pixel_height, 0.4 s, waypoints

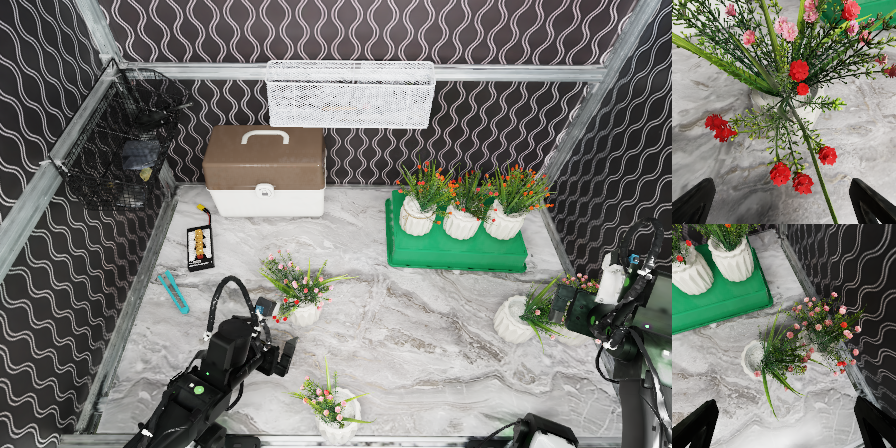R 449 628 326, 27 71 65, 93 -2 -37, 98. L -128 800 355, 37 57 73, 90 0 -45, 100. Camera 894, 1 77 63, 100 -1 0

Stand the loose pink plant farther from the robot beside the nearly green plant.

R590303279501501502502 L274332094500500500501
